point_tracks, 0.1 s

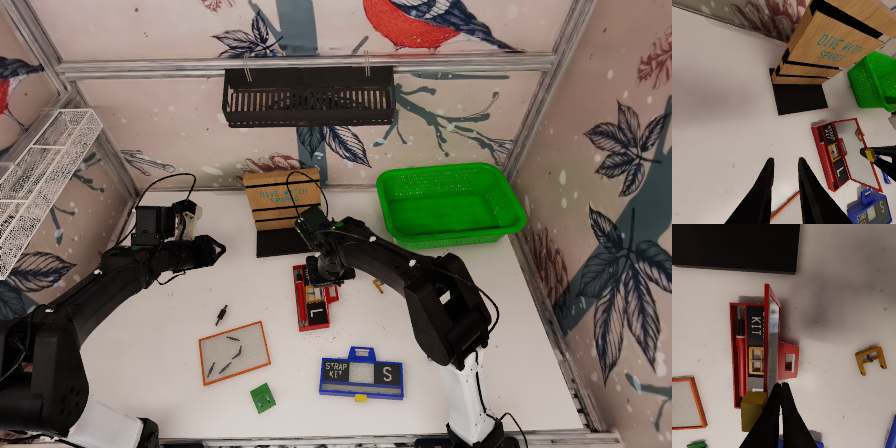R -19 130 917, -9 42 90, 98 -13 16, 0. L -277 61 892, 39 -2 92, 90 -18 -39, 24. Camera 876, -1 -63 -77
0: (332.3, 262.3, 0.808)
1: (324.0, 279.4, 0.915)
2: (332.3, 278.1, 0.919)
10: (176.7, 255.2, 0.782)
11: (224.2, 248.7, 0.884)
12: (209.1, 251.7, 0.901)

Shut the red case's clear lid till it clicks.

0: (314.0, 265.2, 0.807)
1: (308.2, 280.9, 0.915)
2: (316.6, 279.8, 0.918)
10: (176.7, 255.0, 0.782)
11: (224.5, 248.5, 0.883)
12: (208.8, 251.6, 0.901)
